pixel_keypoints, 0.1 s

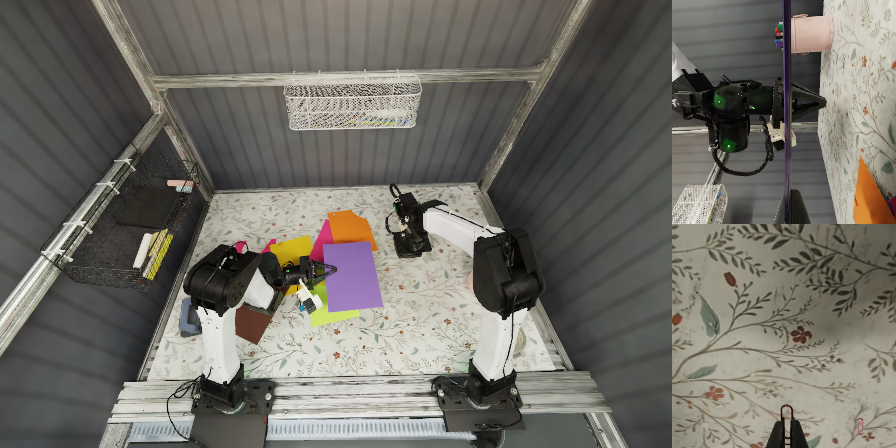R 233 102 876, 6 52 85, 99 -12 0, 5. L -11 136 791, 99 -12 5, 3 59 81, 0. Camera 821, -3 -62 -79

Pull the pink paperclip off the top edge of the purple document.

R584530479571553486576552488 L444577496484570500485567510
